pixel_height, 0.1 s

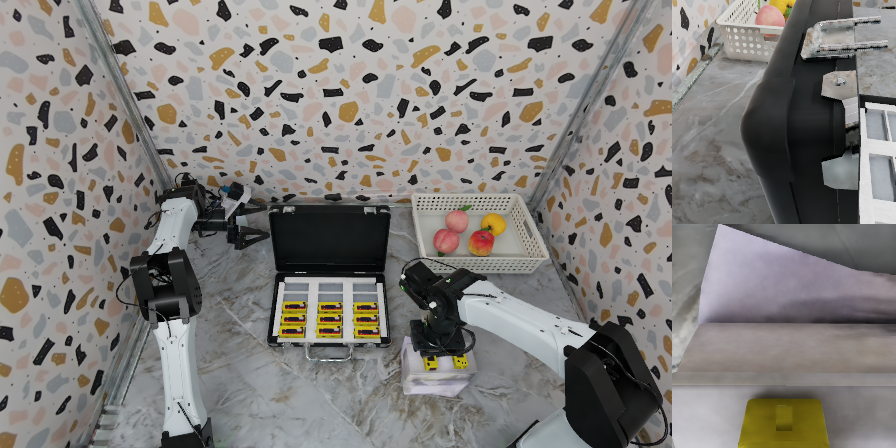R 205 789 339, 1 100 -2, 100 -1 3, 24. L -184 697 643, 95 24 19, 20 -1 -98, 94. Camera 873, 0 74 67, 100 0 0

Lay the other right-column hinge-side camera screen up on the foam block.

R428351083502500501524 L263221177500500500501
